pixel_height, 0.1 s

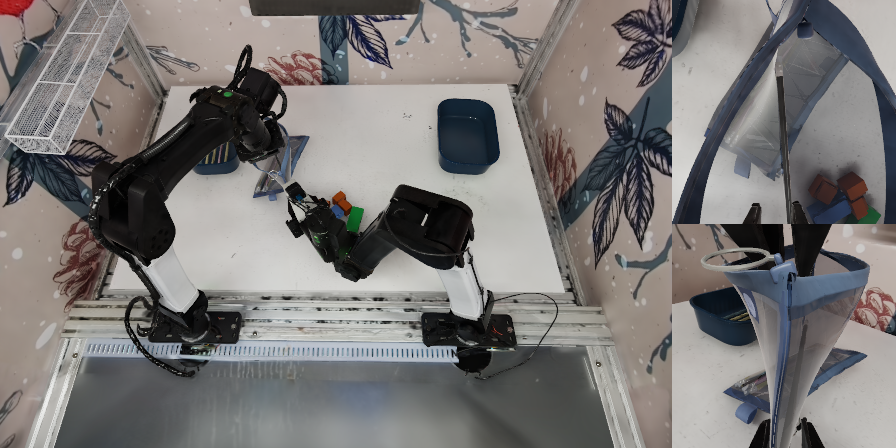R -120 761 490, -52 11 85, 83 -15 53, 15. L -176 704 573, 5 93 36, 93 -17 31, 15. Camera 882, -2 88 47, 100 2 0

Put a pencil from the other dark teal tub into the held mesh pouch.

R293195121500500500485 L251132243515506502501
